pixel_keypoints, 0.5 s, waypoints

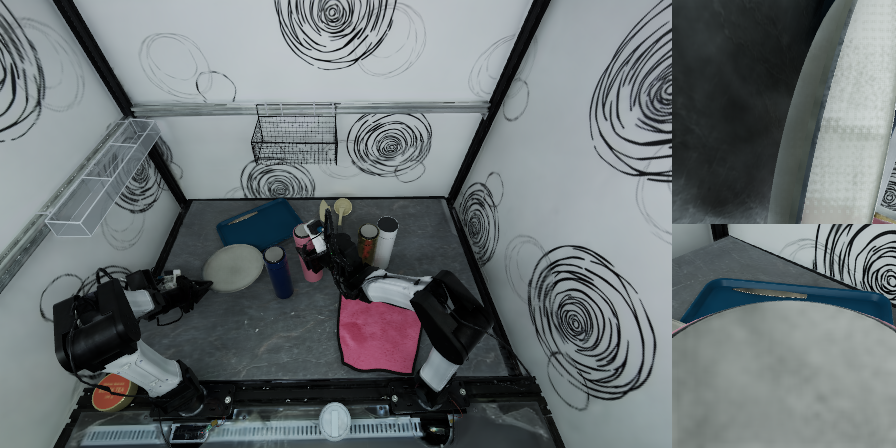R -85 60 850, -67 -34 66, 72 -53 45, 64. L -411 196 910, 54 -18 82, 28 -88 -38, 8. Camera 881, 0 -65 -76

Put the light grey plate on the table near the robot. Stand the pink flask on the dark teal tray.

R482516535455491542467482516 L321644438367617431367624430
